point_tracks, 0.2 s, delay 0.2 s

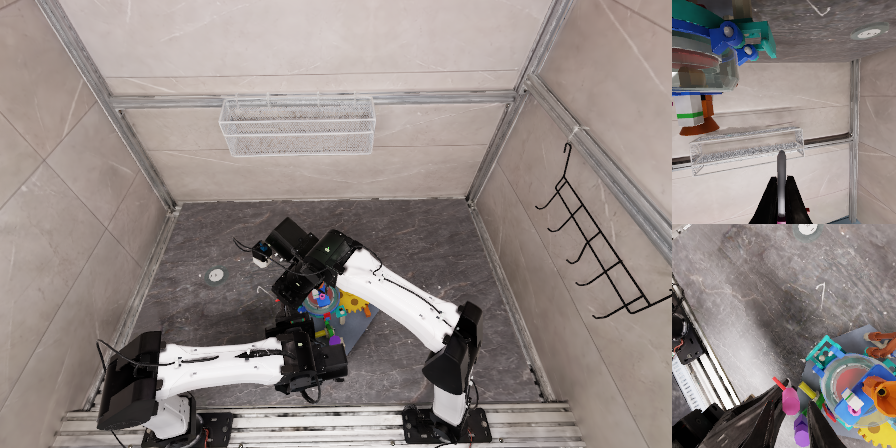R -113 155 713, -44 45 77, 50 -59 63, 24. L -119 196 744, -26 -51 82, -96 17 -21, 5. Camera 896, -1 -64 -77
0: (305.5, 275.3, 0.621)
1: (279.8, 300.0, 0.699)
2: (291.7, 285.8, 0.727)
10: (293.3, 349.7, 0.646)
11: (280.3, 308.2, 0.741)
12: (290.8, 305.9, 0.746)

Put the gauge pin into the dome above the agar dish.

0: (303.4, 276.4, 0.629)
1: (278.4, 300.7, 0.707)
2: (290.2, 286.7, 0.735)
10: (293.3, 349.8, 0.646)
11: (281.3, 308.1, 0.742)
12: (289.8, 306.2, 0.746)
